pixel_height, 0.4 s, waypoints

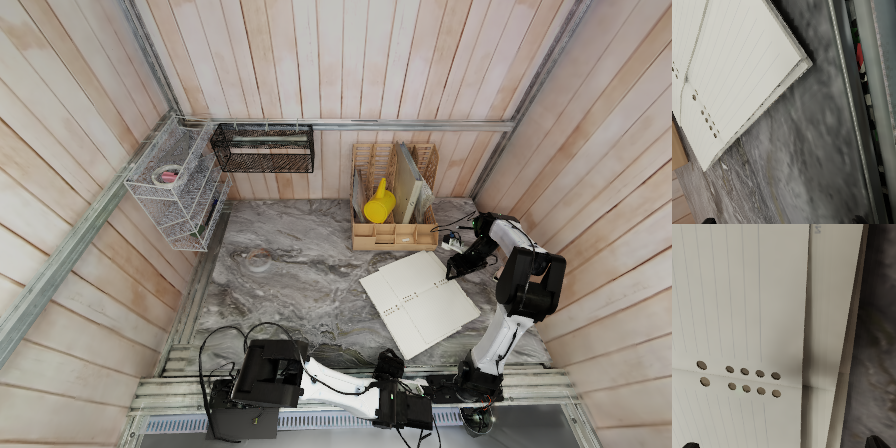R 419 814 448, -25 96 -11, 87 27 40, 75. L 151 821 178, 24 68 69, -24 73 -64, 58. Camera 884, 1 77 63, 100 -1 0

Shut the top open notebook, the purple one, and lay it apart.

R456275069498500501499 L387360065501499500499
